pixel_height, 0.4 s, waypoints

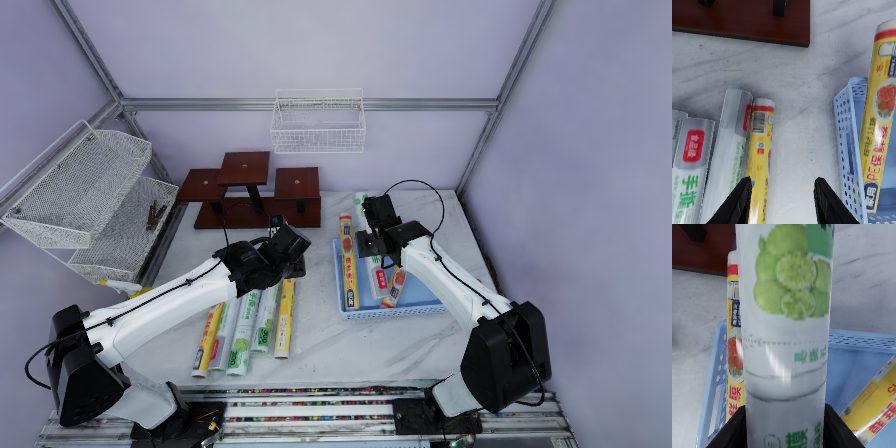R 97 622 440, -10 82 57, 98 0 18, 46. L -119 610 372, 5 79 61, 99 -12 7, 47. Camera 793, 0 78 63, 100 0 0

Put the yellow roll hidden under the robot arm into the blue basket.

R368254109502511501455 L238284166476508509499
